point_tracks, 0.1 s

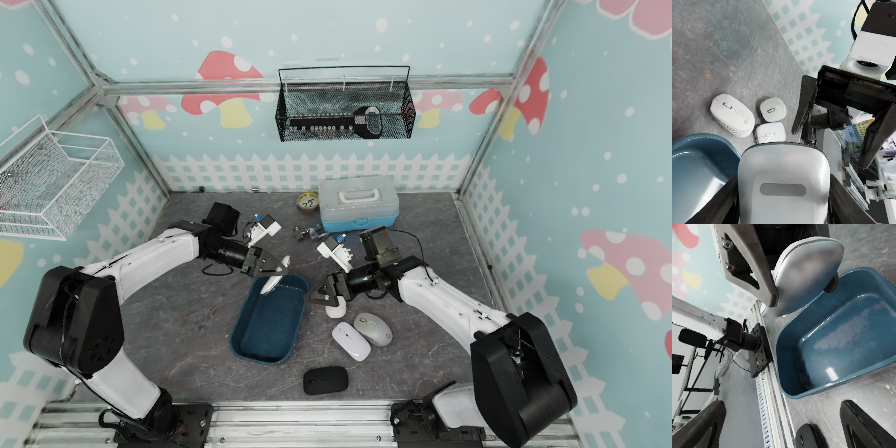R -44 160 657, -91 33 24, 27 5 96, 84. L -134 113 699, 92 35 20, 24 -9 -97, 55. Camera 797, 0 -63 -78
0: (365.6, 278.3, 0.628)
1: (308.9, 297.7, 0.607)
2: (324.0, 289.3, 0.707)
10: (233.3, 253.8, 0.675)
11: (282.4, 270.8, 0.663)
12: (280.6, 268.8, 0.736)

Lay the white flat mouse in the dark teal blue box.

0: (367.7, 289.0, 0.603)
1: (314.1, 321.6, 0.591)
2: (329.8, 302.9, 0.689)
10: (230.1, 260.8, 0.653)
11: (275.5, 287.7, 0.663)
12: (275.3, 283.8, 0.697)
